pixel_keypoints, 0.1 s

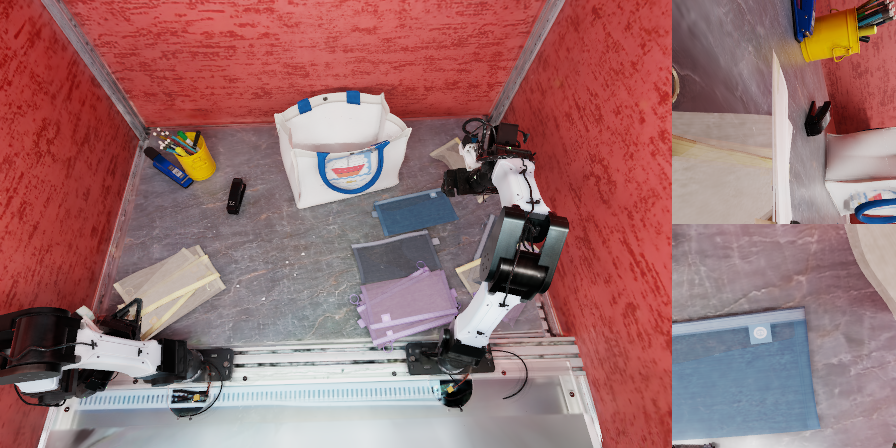R 330 -97 965, -13 10 99, 99 -8 14, 91. L -476 193 873, 13 -71 69, 28 -64 -71, 6. Camera 934, -1 -47 -88

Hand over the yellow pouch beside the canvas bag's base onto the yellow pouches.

R648430500603447499644442501 L274692494302613489303632513
